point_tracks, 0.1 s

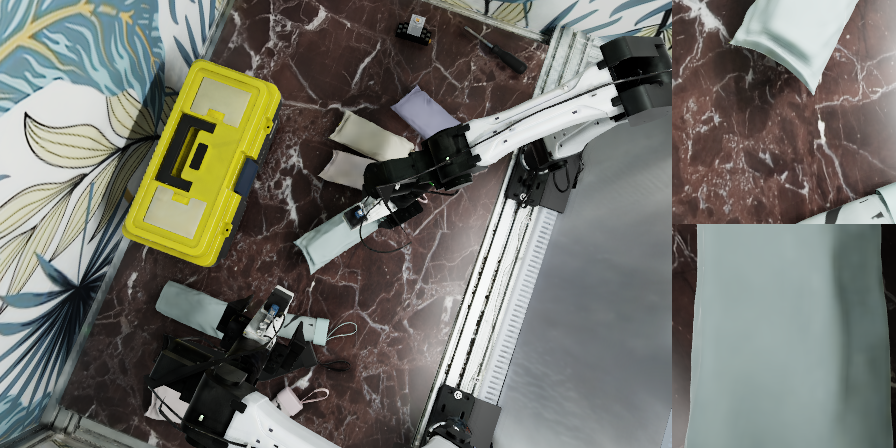R 76 -23 847, -40 36 84, -53 -84 11, 52. L -108 158 745, 25 -43 87, 88 48 -1, 93. Camera 909, 0 -11 -99
0: (407.0, 185.9, 0.746)
1: (384.2, 228.0, 0.843)
2: (364.5, 197.4, 0.851)
10: (243.8, 363.6, 0.641)
11: (302.4, 330.4, 0.744)
12: (245.3, 299.0, 0.746)

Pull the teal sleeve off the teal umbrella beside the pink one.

0: (404.0, 180.9, 0.725)
1: (377.4, 221.8, 0.817)
2: (365.8, 210.1, 0.820)
10: (256.2, 355.2, 0.655)
11: (317.6, 328.3, 0.752)
12: (264.3, 291.8, 0.761)
